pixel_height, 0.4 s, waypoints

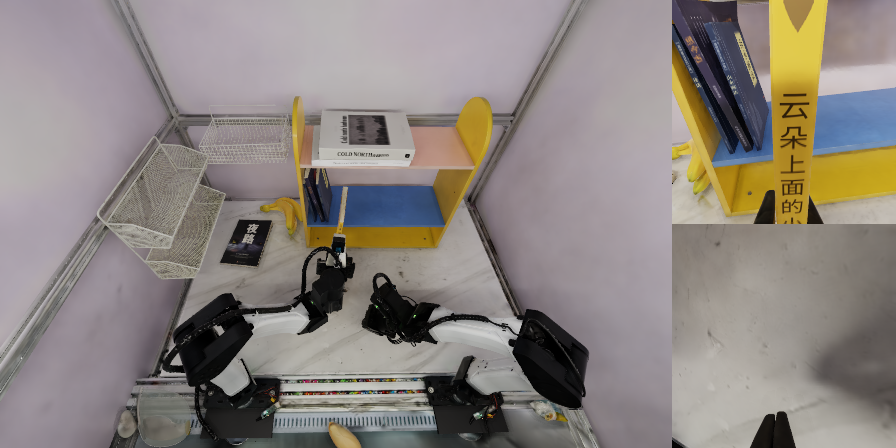R 92 848 298, -49 83 27, 82 54 -17, 0. L 6 662 457, 9 2 100, 99 8 -9, 9. Camera 893, 0 78 63, 100 0 0

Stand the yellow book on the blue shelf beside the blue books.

R365322044501501499500 L334240259509491488491
